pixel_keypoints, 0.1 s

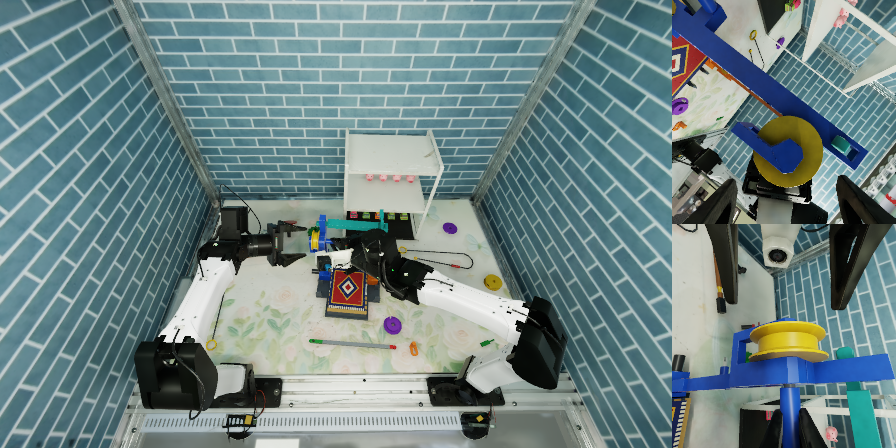R -4 51 764, -65 -31 69, 5 -93 -36, 12. L -92 49 750, 89 -4 44, 5 -98 -19, 70. Camera 892, 0 -63 -78

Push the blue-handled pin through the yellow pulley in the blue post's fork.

R527552499496533497496523503 L422532500467501499466553501
